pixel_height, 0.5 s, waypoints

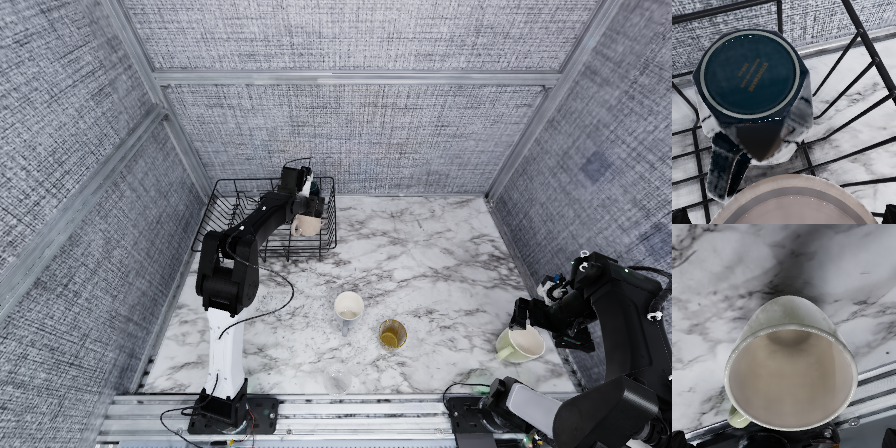R 464 647 206, -1 100 -1, 92 0 -40, 95. L -97 660 639, 19 70 69, 97 -1 -25, 95. Camera 795, 0 77 64, 100 0 0

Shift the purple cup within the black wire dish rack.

R536334148500500500501 L308209115496499503501
